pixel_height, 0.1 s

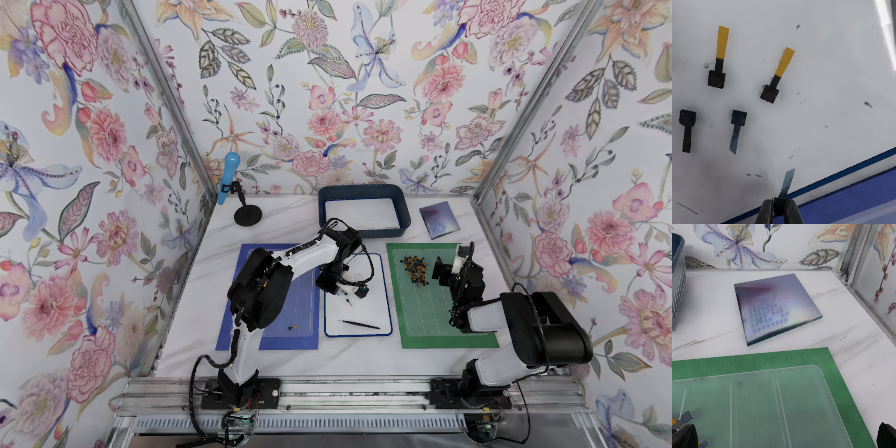R 398 783 503, 21 30 93, 98 -9 -19, 94. L -3 828 426, -1 100 -2, -48 -3 -88, 7. Camera 873, 1 76 64, 100 -1 0

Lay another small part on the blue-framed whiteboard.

R454262089 L335290042502518498495
